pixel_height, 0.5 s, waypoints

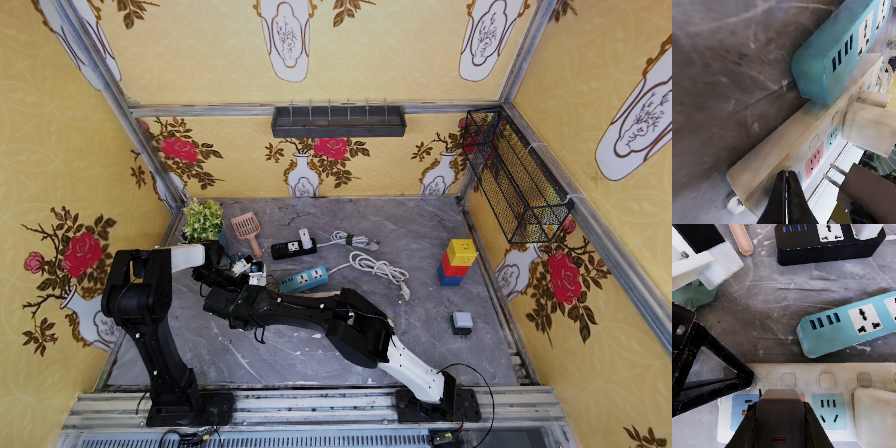R -213 792 391, -3 78 63, 100 -1 6, 28. L -257 841 415, 70 70 -14, 68 -72 -13, 0. Camera 882, -1 76 65, 100 1 0

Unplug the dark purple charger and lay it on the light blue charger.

R266293141500500500472 L252297052501502507500
